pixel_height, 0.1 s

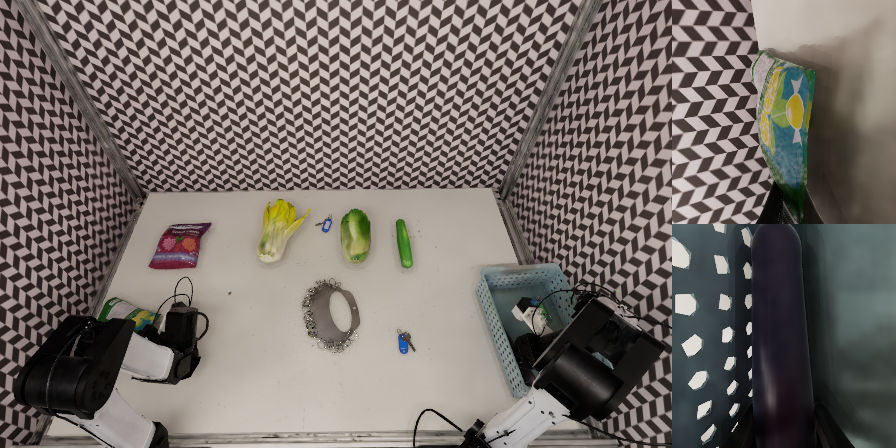R 396 858 312, -40 91 10, 91 39 13, 36. L -483 859 357, -87 35 34, 32 94 -14, 9. Camera 883, -1 77 64, 100 1 0

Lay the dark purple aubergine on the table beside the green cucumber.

R517358026500500499496 L132341024500500500496
